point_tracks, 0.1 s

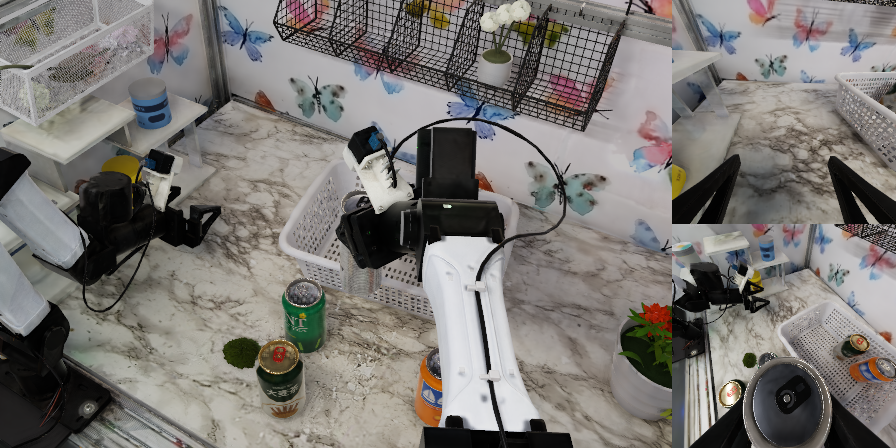R 34 1 796, -45 -2 89, 83 -38 41, 57. L -244 -38 1095, 56 -35 75, 82 36 -44, 93. Camera 823, 0 -73 -69
0: (416.8, 227.0, 0.689)
1: (337.3, 236.5, 0.781)
2: (387.6, 212.9, 0.812)
10: (139.2, 226.2, 1.005)
11: (218.7, 213.6, 1.070)
12: (171.0, 190.6, 1.120)

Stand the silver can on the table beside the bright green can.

0: (417.6, 259.8, 0.712)
1: (336.3, 271.1, 0.794)
2: (371.4, 246.6, 0.827)
10: (139.2, 226.1, 1.004)
11: (218.8, 213.5, 1.070)
12: (171.1, 190.5, 1.120)
